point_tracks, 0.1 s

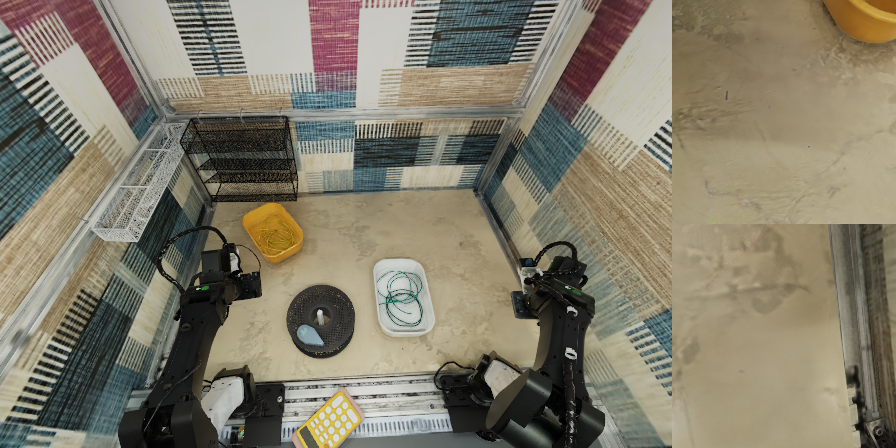R 513 221 756, 33 32 89, 94 -11 -31, 35. L -274 174 808, -7 11 99, 99 -12 8, 92. Camera 869, -2 -63 -78
0: (542.1, 303.3, 0.650)
1: (516.1, 306.9, 0.765)
2: (540.1, 306.5, 0.748)
10: (226.7, 290.2, 0.688)
11: (259.9, 282.3, 0.812)
12: (220.0, 287.5, 0.803)

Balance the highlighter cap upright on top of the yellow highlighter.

0: (567.2, 324.5, 0.614)
1: (537.4, 336.8, 0.717)
2: (564.7, 340.7, 0.696)
10: (226.7, 290.2, 0.689)
11: (259.9, 282.3, 0.812)
12: (220.0, 287.6, 0.803)
